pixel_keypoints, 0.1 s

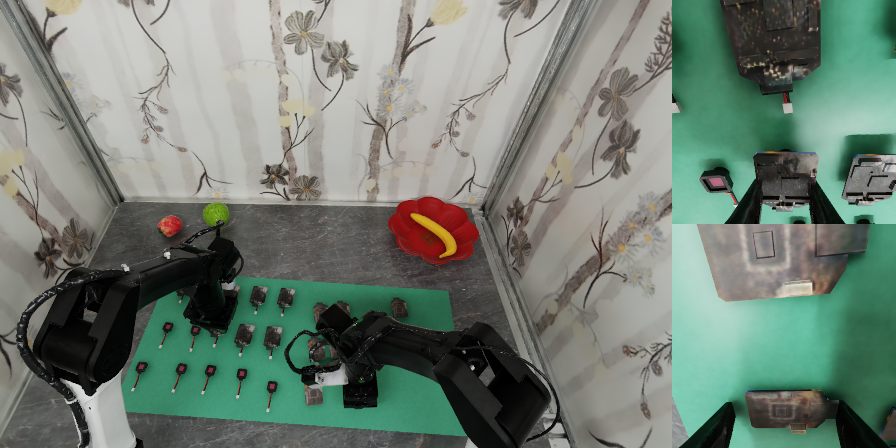R 46 356 836, -1 68 73, -4 -73 68, 70. L -278 241 904, -5 70 71, 99 15 -7, 33. Camera 874, 4 -67 -74

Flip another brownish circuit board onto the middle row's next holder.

R523708502521772506518713500 L373612504391657505374652504
